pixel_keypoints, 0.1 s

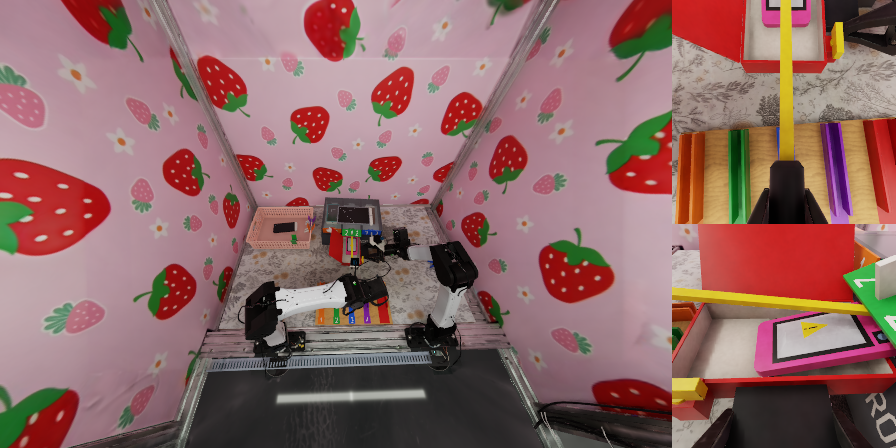R 148 138 938, -95 12 30, 10 -78 62, 60. L 66 247 766, 3 7 100, 100 5 -3, 20. Camera 893, 0 -63 -77

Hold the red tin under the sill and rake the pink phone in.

R554537498529546512529535485 L516612484516601487511600485
